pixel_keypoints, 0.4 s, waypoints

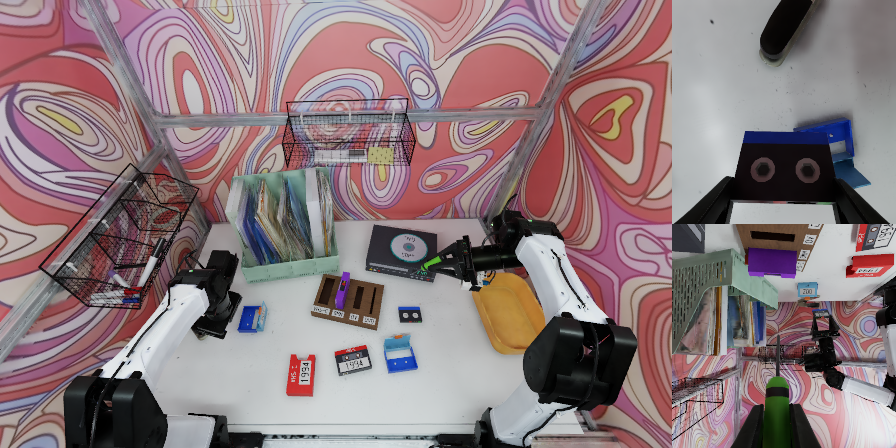R 238 97 700, -87 19 46, -20 72 -67, 15. L -299 255 762, -20 57 80, 22 -77 60, 65. Camera 843, -3 -70 -71

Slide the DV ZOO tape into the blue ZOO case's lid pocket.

R652550500597555493597565507 L383602610416617562412640596
